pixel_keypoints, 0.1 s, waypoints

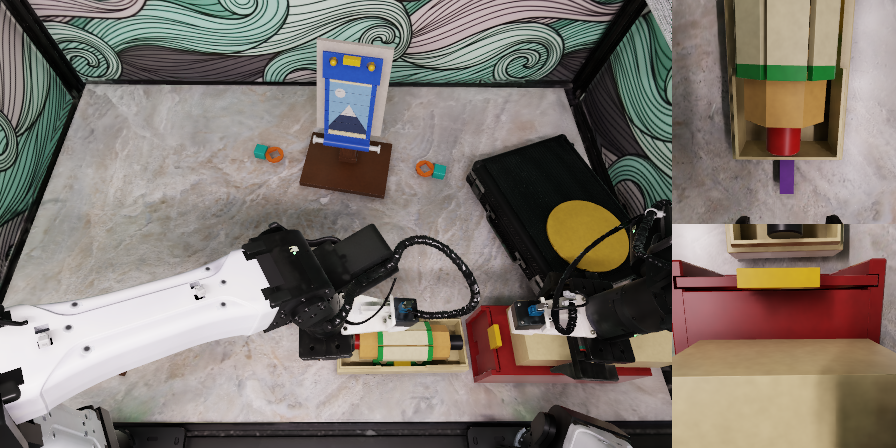R 304 154 592, -26 44 86, 0 -89 45, 93. L 2 155 601, 19 45 87, 3 88 -47, 35. Camera 708, 1 -47 -88

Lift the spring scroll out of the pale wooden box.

R785630499724728499705602502 L495637572511698559510640560
